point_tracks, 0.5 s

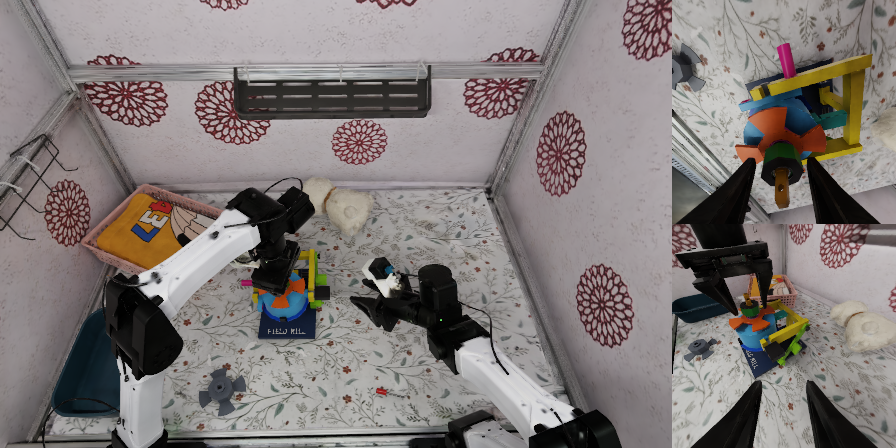R 56 144 815, -77 -15 62, 55 -64 53, 44. L -118 122 835, 3 58 81, 27 -79 56, 53. Camera 900, 0 -65 -76
0: (413.6, 308.6, 0.741)
1: (354.7, 303.6, 0.798)
2: (370.4, 281.3, 0.832)
10: (272.6, 251.4, 0.738)
11: (287.1, 266.3, 0.855)
12: (275.4, 295.6, 0.815)

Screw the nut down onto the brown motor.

0: (413.7, 308.5, 0.741)
1: (354.7, 303.6, 0.798)
2: (370.5, 281.0, 0.832)
10: (272.1, 251.3, 0.737)
11: (286.1, 267.1, 0.853)
12: (275.1, 294.4, 0.816)
